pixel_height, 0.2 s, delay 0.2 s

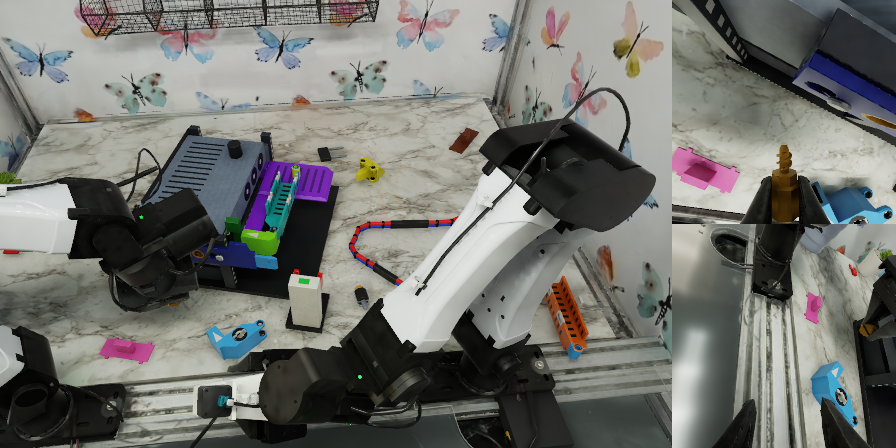R -131 594 271, -80 54 27, -3 -47 88, 50. L -253 601 429, -5 94 35, 95 -7 31, 19. Camera 685, -1 72 69, 100 1 0

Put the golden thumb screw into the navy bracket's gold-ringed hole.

R238393091500500500499 L184280100512540499481
